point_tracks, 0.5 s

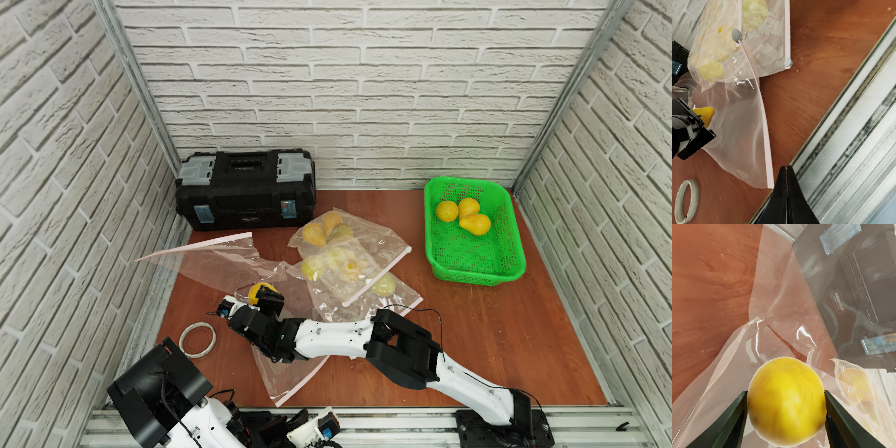R -203 200 918, -34 -35 87, 39 -90 -21, 62. L -71 401 718, 26 -18 95, 56 83 1, 0. Camera 883, 0 -63 -78
0: (267.5, 326.1, 0.814)
1: (255.0, 311.8, 0.927)
2: (265.4, 285.7, 0.910)
10: (278.2, 464.0, 0.605)
11: (304.8, 419.6, 0.718)
12: (299.5, 411.7, 0.718)

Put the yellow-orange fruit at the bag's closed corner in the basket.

0: (267.8, 325.3, 0.815)
1: (255.2, 311.0, 0.928)
2: (265.1, 285.8, 0.912)
10: (278.3, 464.0, 0.604)
11: (304.9, 419.5, 0.718)
12: (299.6, 411.6, 0.718)
